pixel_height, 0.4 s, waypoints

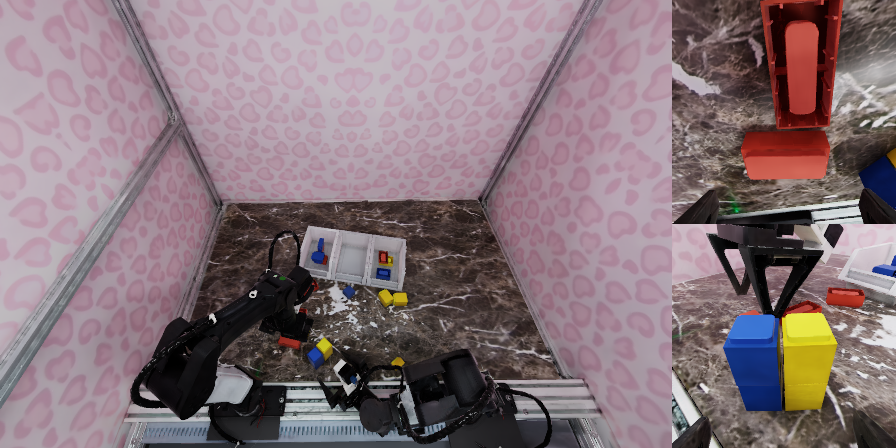R -20 851 186, -69 21 69, 71 0 71, 90. L -149 831 270, -3 99 -12, 97 0 -23, 87. Camera 889, -1 77 64, 100 1 0

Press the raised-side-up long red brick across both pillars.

R333368038500500500501 L289334057501499500501
